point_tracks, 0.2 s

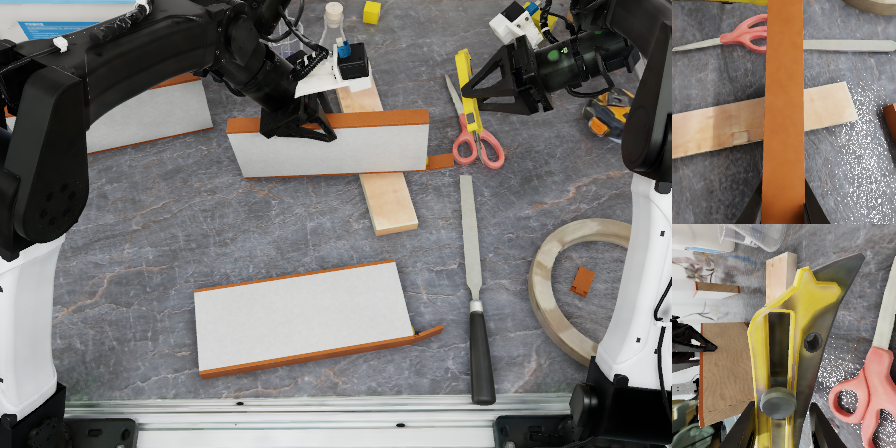R 195 -177 837, -84 25 48, 53 29 80, 36. L -12 -126 786, 61 39 69, -1 87 -49, 22. Camera 727, 2 -50 -87
0: (565.1, 63.7, 0.780)
1: (469.4, 86.9, 0.815)
2: (483.5, 105.2, 0.860)
10: (262.6, 76.1, 0.704)
11: (326.6, 140.4, 0.776)
12: (327.0, 114.9, 0.796)

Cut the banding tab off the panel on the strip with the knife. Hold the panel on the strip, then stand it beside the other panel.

0: (545.4, 69.0, 0.790)
1: (452.0, 79.0, 0.818)
2: (454.0, 85.0, 0.836)
10: (260.3, 91.3, 0.720)
11: (318.3, 151.2, 0.799)
12: (318.4, 139.7, 0.810)
